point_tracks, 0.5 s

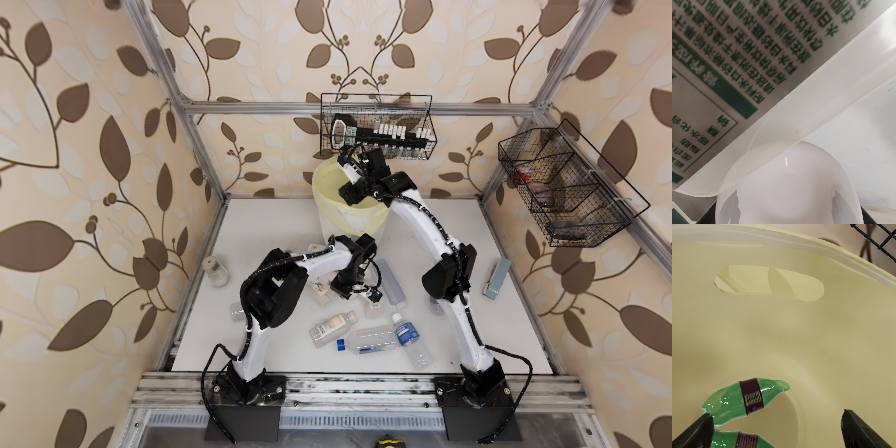R 48 -124 912, -39 -13 91, 75 -63 23, 78. L 38 215 919, 2 60 80, -56 67 -49, 55. Camera 883, 0 -63 -77
0: (368.8, 186.6, 0.802)
1: (339.6, 195.2, 0.901)
2: (361.4, 177.4, 0.923)
10: (347.7, 272.1, 0.823)
11: (341.1, 297.9, 0.901)
12: (353.3, 280.2, 0.937)

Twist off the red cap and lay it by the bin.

0: (408.3, 182.9, 0.667)
1: (360.6, 183.2, 0.737)
2: (386.8, 172.9, 0.784)
10: (348.2, 261.1, 0.776)
11: (343.4, 286.0, 0.860)
12: (352.0, 273.8, 0.884)
